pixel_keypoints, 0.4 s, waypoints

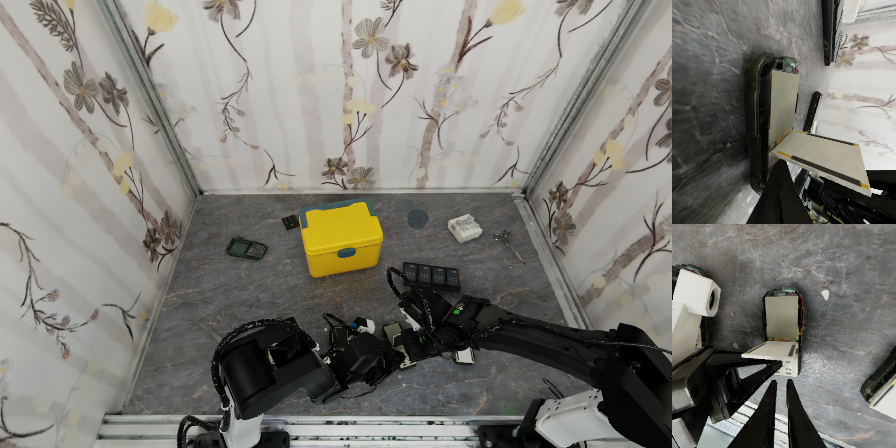R 179 295 830, -21 52 82, 94 -11 31, 11. L 159 325 863, 79 6 62, 46 -71 -53, 0. Camera 904, -2 -63 -78

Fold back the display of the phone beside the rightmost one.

R588645526563668524571665522 L527713504564698508559705507
